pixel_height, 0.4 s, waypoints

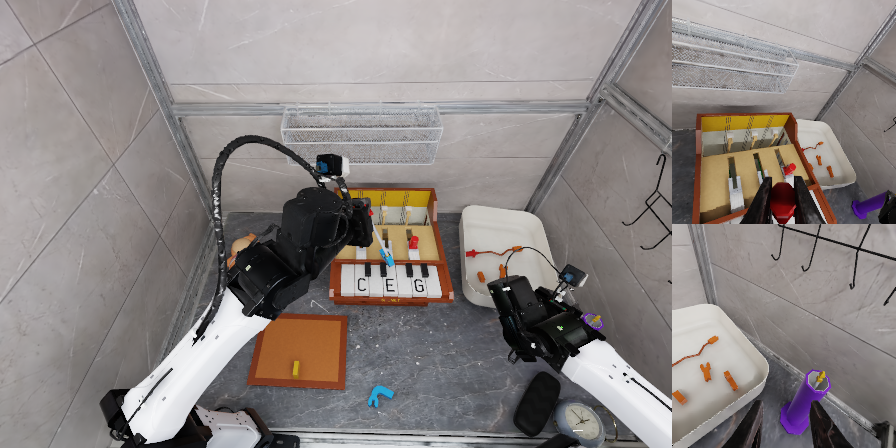R 464 624 342, 81 29 51, 57 -16 -81, 35. L 36 405 420, 48 24 84, 86 -33 -39, 17. Camera 877, -2 73 68, 100 2 0

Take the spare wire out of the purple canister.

R583321217504520521501 L365203478515520520483
